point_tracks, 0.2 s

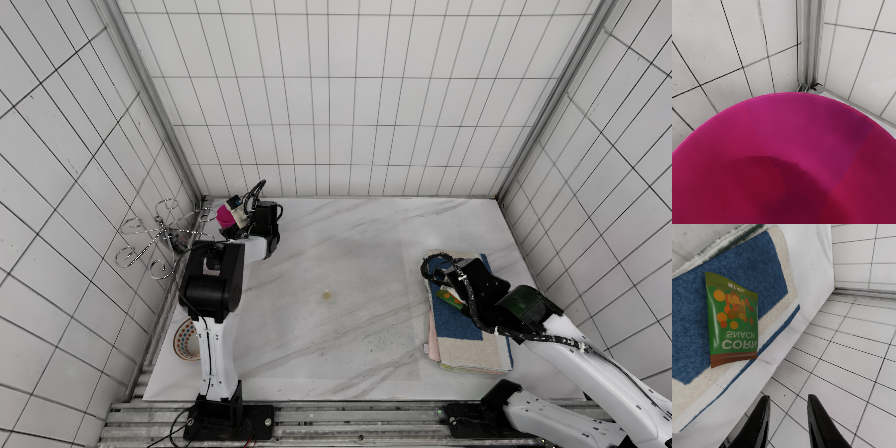R 342 149 740, 38 -8 92, 32 -92 -21, 27. L -322 1 998, -76 -21 62, 61 -55 56, 78. Camera 879, 0 -65 -76
0: (485.8, 304.0, 0.629)
1: (478.7, 296.8, 0.745)
2: (487.1, 279.0, 0.735)
10: (256.5, 233.1, 0.924)
11: (245.5, 215.8, 1.025)
12: (220.8, 233.1, 0.970)

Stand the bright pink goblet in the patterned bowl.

0: (485.7, 304.1, 0.629)
1: (478.6, 297.0, 0.745)
2: (487.0, 279.0, 0.735)
10: (256.2, 229.3, 0.915)
11: (243.5, 211.4, 1.010)
12: (222.0, 227.5, 0.966)
